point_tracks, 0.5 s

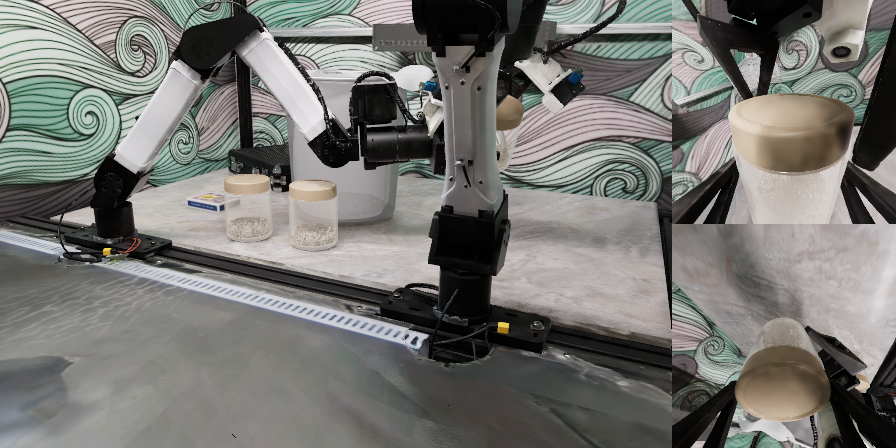R 249 -183 870, -4 71 70, -69 48 -53, 88. L 241 -141 910, 100 -6 0, 4 70 -71, 94. Camera 324, 0 -96 -30
0: (516.4, 33.5, 0.786)
1: (514.1, 94.2, 0.899)
2: (476.5, 120.0, 0.842)
10: (410.2, 142.5, 0.911)
11: (492.0, 159.5, 0.870)
12: (476.1, 118.0, 0.951)

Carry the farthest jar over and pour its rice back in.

0: (517.0, 33.7, 0.785)
1: (507.9, 99.0, 0.887)
2: (484.6, 115.1, 0.852)
10: (413.9, 144.9, 0.912)
11: (496.1, 160.8, 0.871)
12: (479.3, 119.2, 0.951)
